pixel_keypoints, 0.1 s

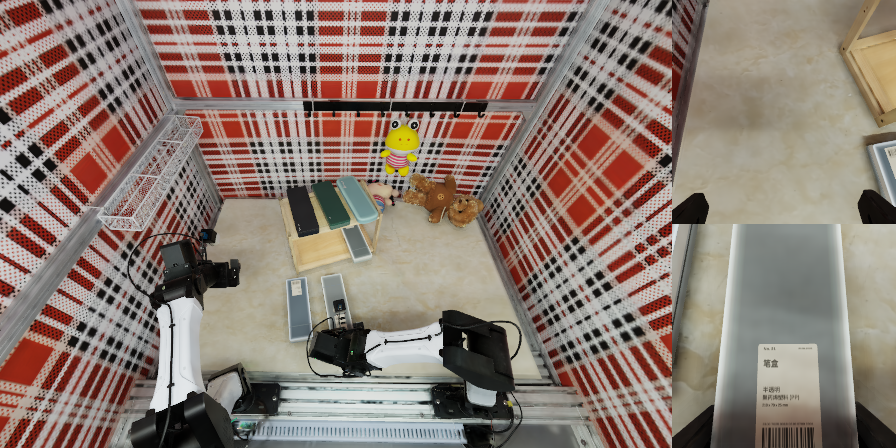R 17 323 828, -10 1 100, 98 -17 10, 71. L -322 122 772, 1 -7 100, 100 0 -1, 86. Camera 882, 0 -64 -77

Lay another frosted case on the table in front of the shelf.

R510687506498659508514655502 L365582500
